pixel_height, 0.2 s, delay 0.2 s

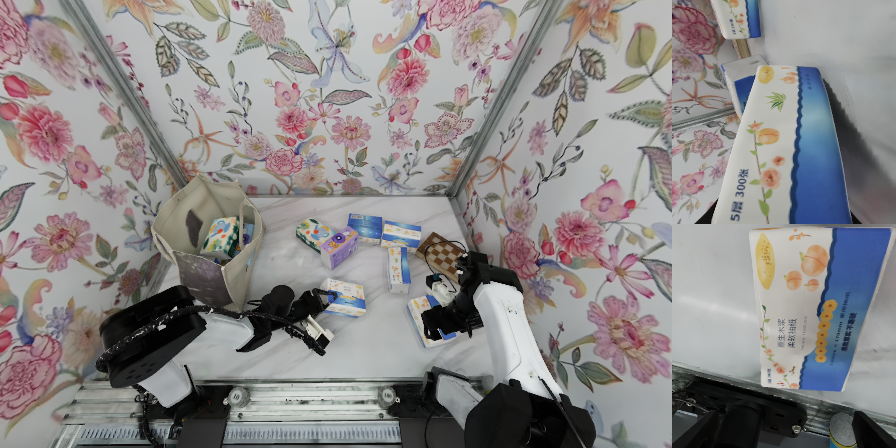R 278 675 204, -6 100 -7, 96 8 26, 95. L -21 719 300, 81 39 45, -42 91 -3, 55. Camera 793, 0 77 64, 100 0 0

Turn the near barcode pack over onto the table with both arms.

R447325123506498494501 L329302071501503500540
